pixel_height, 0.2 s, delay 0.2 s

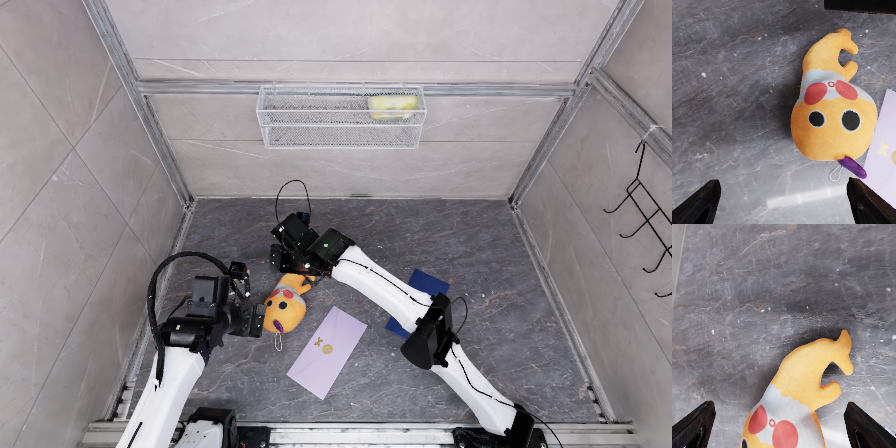R -107 752 494, -36 82 46, 93 33 14, 90. L -211 754 359, 10 82 56, 98 0 -17, 89. Camera 905, 1 77 64, 100 -1 0

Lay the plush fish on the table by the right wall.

R293264148499500498500 L243311151500500500501
